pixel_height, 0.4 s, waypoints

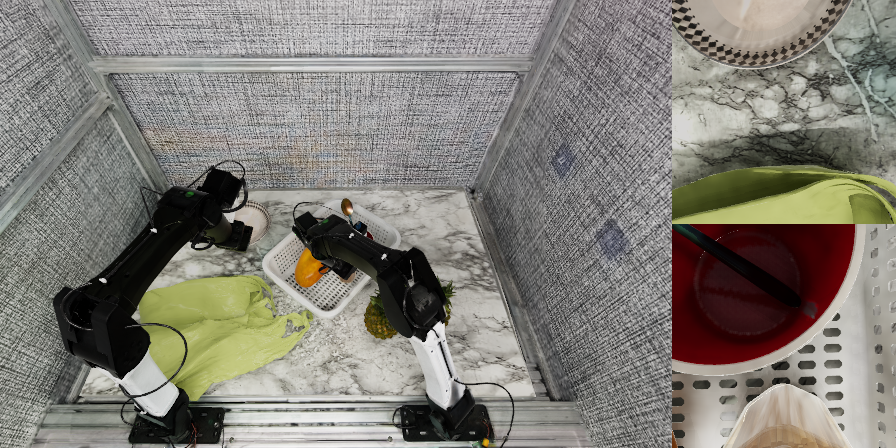R 26 791 506, 31 89 33, 74 -1 -67, 50. L -280 662 496, -12 92 37, 98 17 -10, 88. Camera 868, 0 77 64, 100 0 0

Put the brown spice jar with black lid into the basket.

R347264077500500500465 L227241206500500500501
